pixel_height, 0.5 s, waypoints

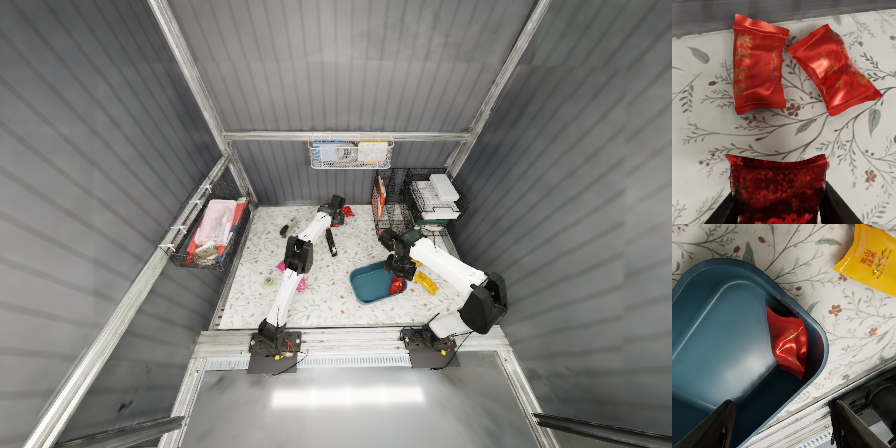R 257 741 332, 15 99 -1, 86 -13 -50, 64. L 3 821 701, 13 81 57, 99 -4 -17, 46. Camera 882, 0 78 63, 100 0 0

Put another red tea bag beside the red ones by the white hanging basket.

R398274141500501501501 L337220028507502503490
